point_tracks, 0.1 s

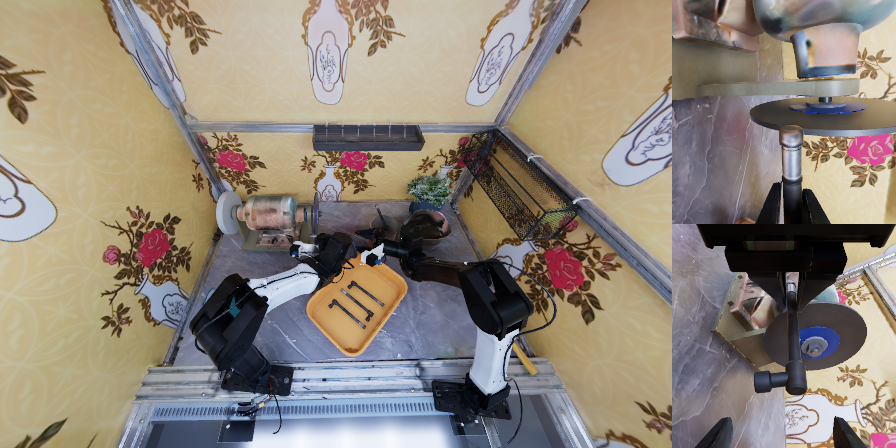R 82 61 788, -92 -20 35, 3 -90 -44, 58. L -48 48 783, -20 -43 88, 3 -90 -43, 10. Camera 796, 0 -64 -77
0: (391.8, 248.5, 0.746)
1: (357.8, 249.8, 0.805)
2: (359.4, 231.1, 0.771)
10: (328.2, 255.9, 0.677)
11: (322.7, 233.6, 0.776)
12: (322.6, 240.9, 0.789)

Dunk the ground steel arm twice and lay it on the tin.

0: (383.1, 248.5, 0.750)
1: (349.8, 249.2, 0.809)
2: (351.4, 230.6, 0.773)
10: (328.1, 255.9, 0.677)
11: (322.6, 234.8, 0.778)
12: (322.6, 239.7, 0.787)
